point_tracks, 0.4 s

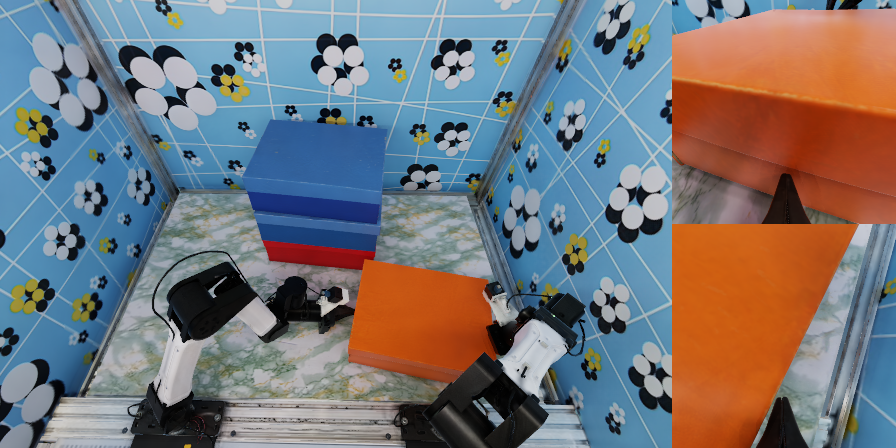R 396 261 785, 5 24 97, 95 -30 3, 0. L 43 240 873, 96 10 25, 8 78 -62, 0. Camera 873, -1 -64 -77
0: (523.2, 335.6, 0.669)
1: (494.0, 332.2, 0.785)
2: (501.7, 329.7, 0.785)
10: (308.4, 310.8, 0.843)
11: (352.3, 315.7, 0.867)
12: (351.4, 308.7, 0.879)

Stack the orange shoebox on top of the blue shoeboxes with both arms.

0: (497.1, 340.4, 0.679)
1: (457.6, 328.5, 0.792)
2: (464.0, 325.1, 0.797)
10: (296.2, 312.9, 0.835)
11: (341.1, 321.4, 0.848)
12: (341.2, 314.0, 0.860)
